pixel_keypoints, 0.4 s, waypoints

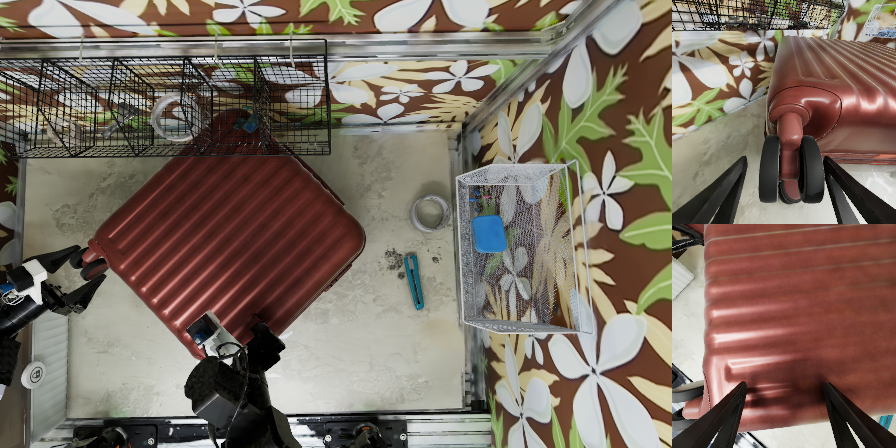R -176 198 662, -34 -37 87, 79 -61 5, 77. L -501 81 737, 67 -62 40, 71 70 -11, 76. Camera 933, 0 -7 -100

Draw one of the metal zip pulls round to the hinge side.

R414736513387688515426641514 L195623504271587505239533505
